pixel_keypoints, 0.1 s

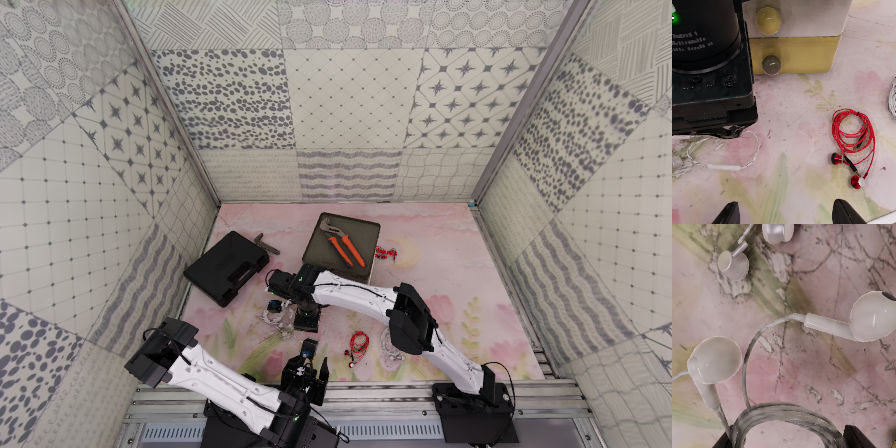R -78 292 816, -3 63 77, 13 -76 63, 55. L -53 339 676, 24 -25 94, 96 21 -19, 50. Camera 878, 0 -64 -77

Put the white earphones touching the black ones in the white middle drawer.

R481625480480661491484634476 L461763500491707501467696499
